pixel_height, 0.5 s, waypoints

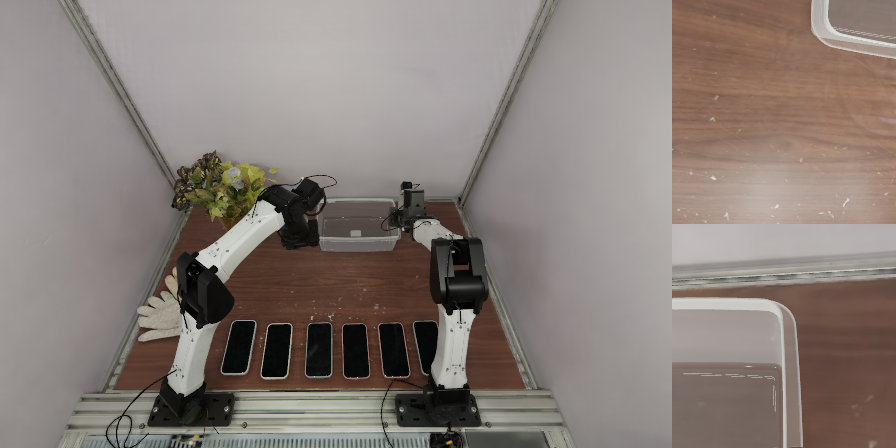R 206 762 712, -7 63 77, 99 11 0, 2. L -101 693 527, 9 97 24, 99 -11 7, 45. Camera 871, -1 75 66, 100 2 0

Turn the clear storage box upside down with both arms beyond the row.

R401242119501494501498 L306245179500500500499
